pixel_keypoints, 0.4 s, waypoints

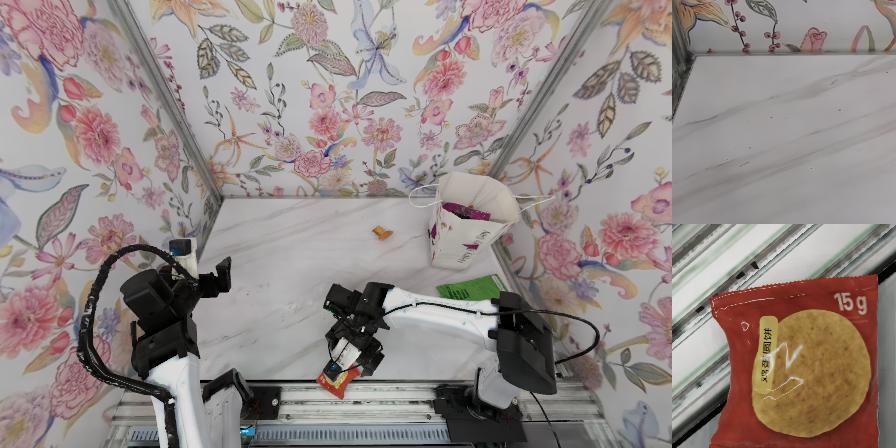R 33 347 647, -23 84 49, -78 -46 42, 93. L -316 94 624, 0 -51 86, 100 -1 0, 94. Camera 799, 0 -64 -77

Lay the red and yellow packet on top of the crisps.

R513682559521745552485699551 L349611500396556500351556500
